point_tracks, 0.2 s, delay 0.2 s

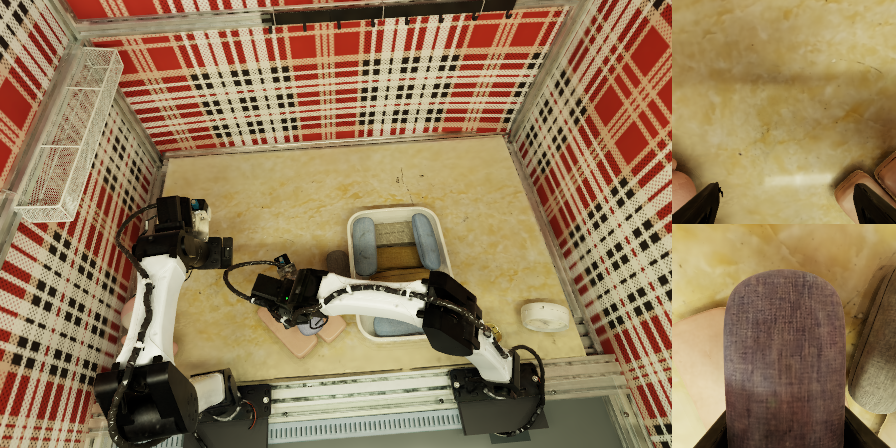R -81 190 917, -10 20 97, 89 -42 18, 61. L -289 71 895, 2 12 99, 100 -3 -2, 89. Camera 977, -2 -51 -86
0: (302.8, 304.5, 0.800)
1: (286.2, 312.3, 0.910)
2: (317.3, 296.8, 0.925)
10: (190.1, 252.5, 0.776)
11: (234.0, 254.1, 0.894)
12: (187.2, 255.5, 0.896)

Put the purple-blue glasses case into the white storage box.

0: (303.0, 302.8, 0.791)
1: (293.3, 306.3, 0.904)
2: (308.8, 298.8, 0.912)
10: (190.1, 252.6, 0.776)
11: (234.0, 254.1, 0.894)
12: (187.2, 255.5, 0.896)
